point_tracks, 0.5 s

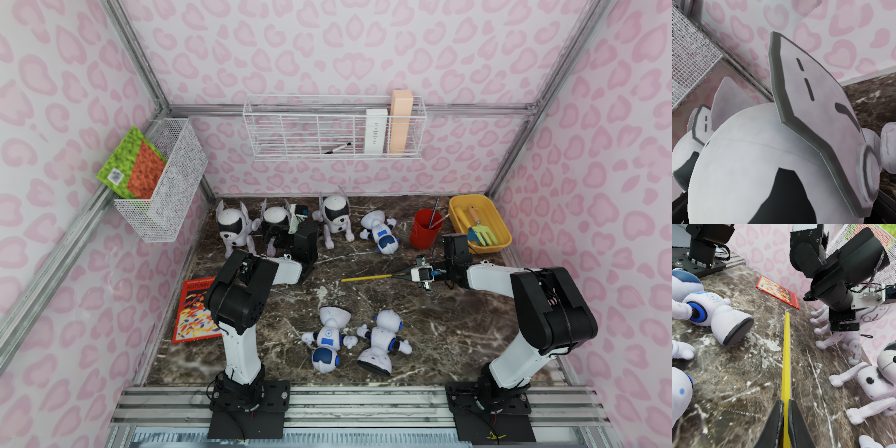R 175 147 839, -98 13 16, -10 -98 16, 6. L -189 7 942, -61 -49 62, 67 9 73, 97. Camera 884, -1 -62 -79
0: (439.4, 270.7, 0.820)
1: (397.1, 279.4, 0.837)
2: (395.9, 270.4, 0.841)
10: (297.3, 245.9, 0.867)
11: (292.0, 227.6, 0.985)
12: (262.4, 224.4, 0.899)

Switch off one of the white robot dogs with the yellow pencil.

0: (439.4, 270.7, 0.820)
1: (396.9, 278.4, 0.837)
2: (396.0, 271.4, 0.840)
10: (297.4, 245.2, 0.866)
11: (292.2, 226.4, 0.983)
12: (262.4, 223.6, 0.898)
